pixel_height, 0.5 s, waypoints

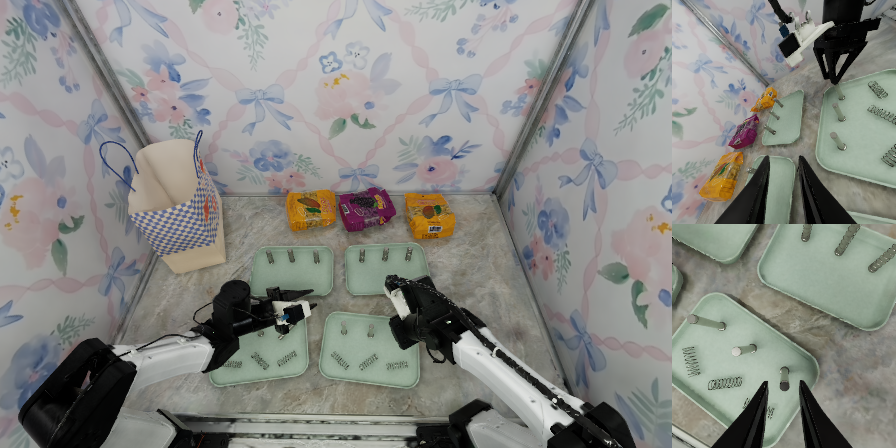R 130 789 346, -23 87 44, 89 0 46, 32. L -86 726 381, 86 25 44, 22 61 -77, 30. Camera 878, -3 76 64, 100 3 0

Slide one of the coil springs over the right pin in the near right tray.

R405330116496451496501 L310299152594527549501
